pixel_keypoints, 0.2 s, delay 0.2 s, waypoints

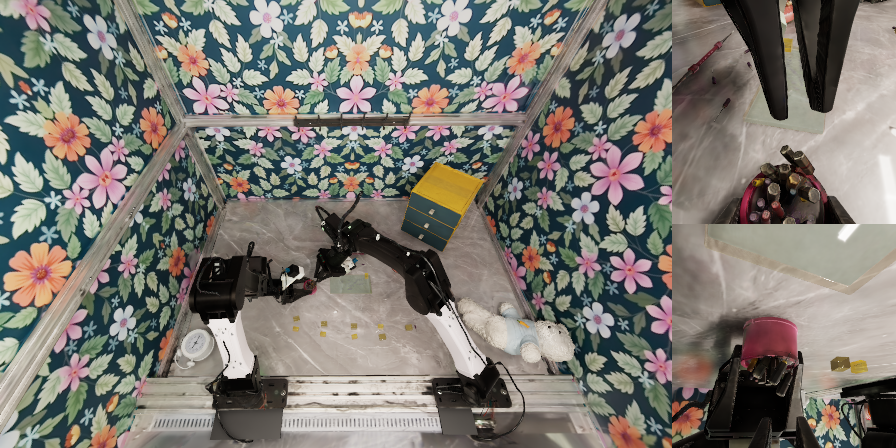R -59 179 916, -57 70 43, 43 70 -57, 14. L -100 217 955, 92 6 39, 22 75 -62, 45. Camera 906, -1 -63 -78

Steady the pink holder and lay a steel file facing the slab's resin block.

R500548507478579504481587510 L437594500473603504470583497
